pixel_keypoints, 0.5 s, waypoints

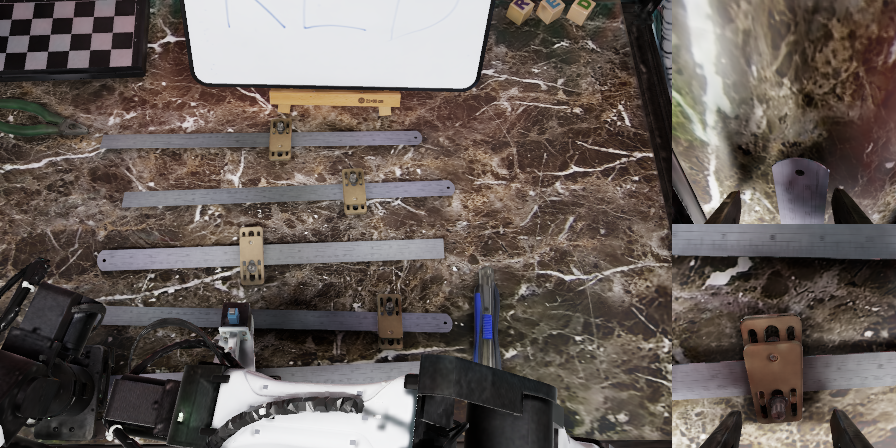R -113 216 783, 0 16 99, 100 -1 0, 53. L -292 212 788, 3 30 95, 2 -95 30, 55. Camera 839, 2 -38 -93

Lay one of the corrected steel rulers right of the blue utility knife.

R398672521376696508439699512 L236617489281602492272699485
